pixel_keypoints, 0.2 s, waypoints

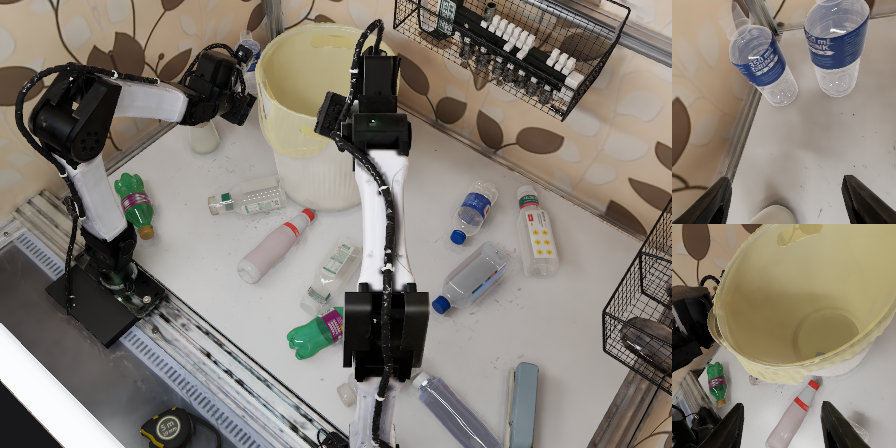R 3 -171 1000, -30 -25 92, 90 25 36, 50. L -226 -281 1337, 11 -31 95, 86 50 6, 74. Camera 1065, 0 -57 -82

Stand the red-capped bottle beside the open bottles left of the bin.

R531368491483350491518374492 L370316461407317463370286463
